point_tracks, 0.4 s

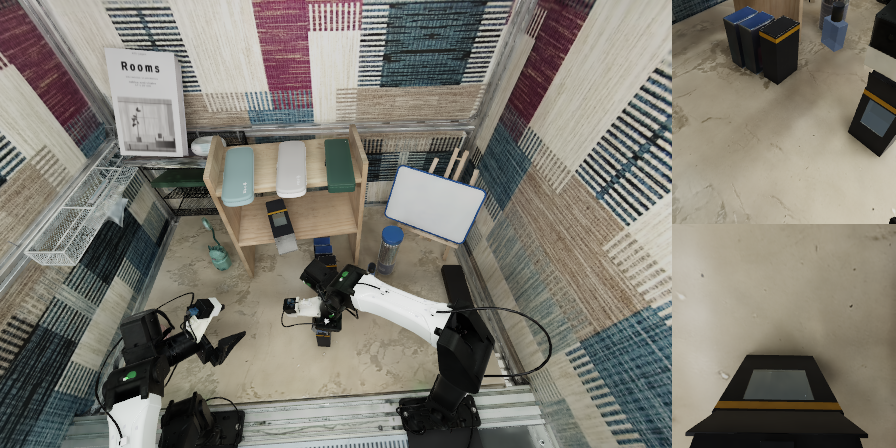R -42 270 783, -30 61 73, 2 -76 65, 23. L -262 240 699, 64 -22 74, 71 55 -45, 92. Camera 900, 0 -64 -77
0: (333.4, 304.2, 0.695)
1: (320.3, 329.6, 0.770)
2: (321.1, 314.3, 0.797)
10: (178.4, 347.7, 0.610)
11: (242.1, 338.0, 0.674)
12: (217.7, 306.1, 0.724)

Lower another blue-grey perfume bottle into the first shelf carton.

0: (336.0, 306.7, 0.707)
1: (321.8, 330.0, 0.783)
2: (322.5, 316.7, 0.807)
10: (178.4, 347.6, 0.611)
11: (242.2, 338.1, 0.674)
12: (217.7, 306.1, 0.725)
